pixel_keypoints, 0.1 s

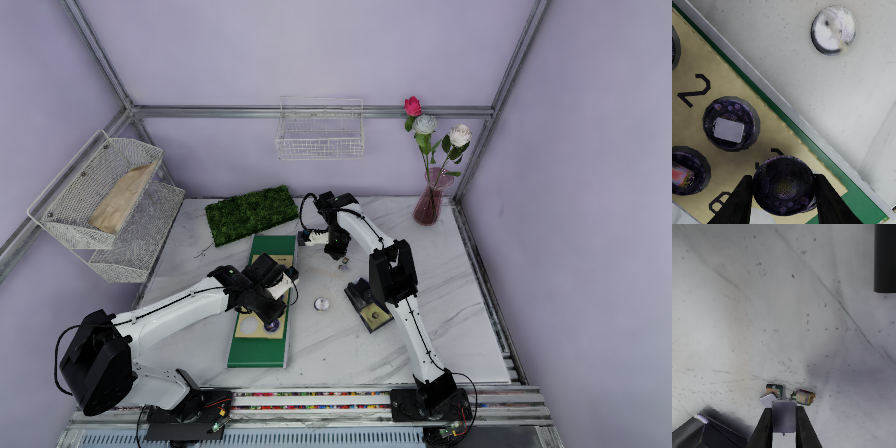R 1 104 1002, -5 63 77, 24 -75 62, 15. L -172 238 843, 18 45 87, 71 55 -44, 43. Camera 897, 0 -63 -77

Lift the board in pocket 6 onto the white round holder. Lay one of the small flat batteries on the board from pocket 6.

R502514496499551500501542493 L436599506459624505450603504
